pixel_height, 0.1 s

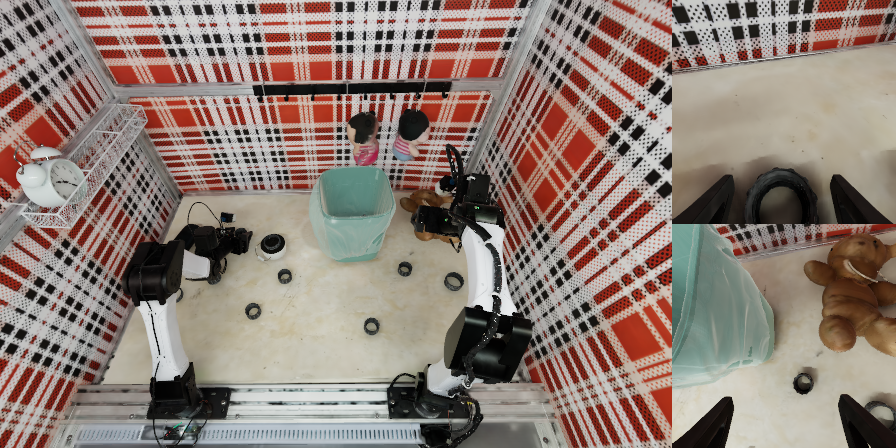R 241 644 525, -26 75 61, 96 29 6, 80. L -361 867 669, 28 39 88, 95 -1 -30, 68. Camera 890, -1 78 63, 100 2 0

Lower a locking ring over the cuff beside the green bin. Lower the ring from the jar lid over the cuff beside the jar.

R433231228496502497501 L241233021502501500500
